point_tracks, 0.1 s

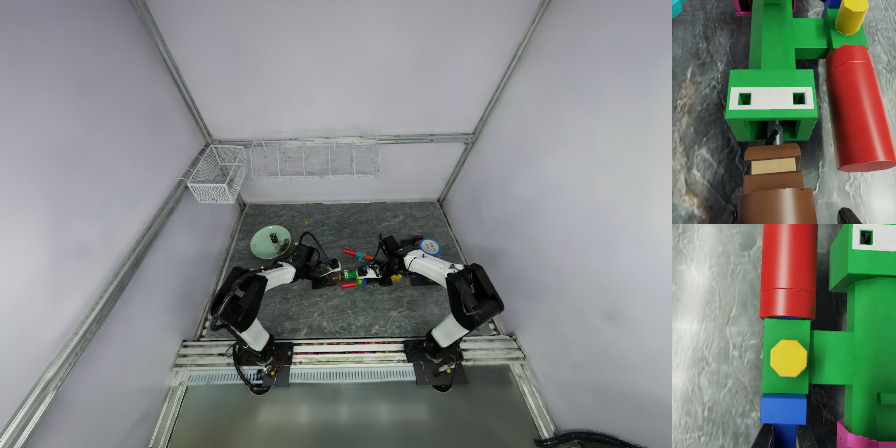R 141 240 877, -53 57 63, -15 -79 59, 12. L -15 235 893, 75 36 56, 13 75 -65, 43. Camera 889, -1 -62 -78
0: (389.3, 268.7, 0.802)
1: (370.5, 284.7, 0.868)
2: (368.6, 277.5, 0.887)
10: (309.4, 272.6, 0.826)
11: (333.3, 286.0, 0.872)
12: (331.6, 272.3, 0.914)

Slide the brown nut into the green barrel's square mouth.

0: (389.7, 269.3, 0.802)
1: (371.0, 284.1, 0.872)
2: (369.8, 279.6, 0.884)
10: (301.2, 273.3, 0.822)
11: (327.0, 286.0, 0.862)
12: (325.9, 271.9, 0.903)
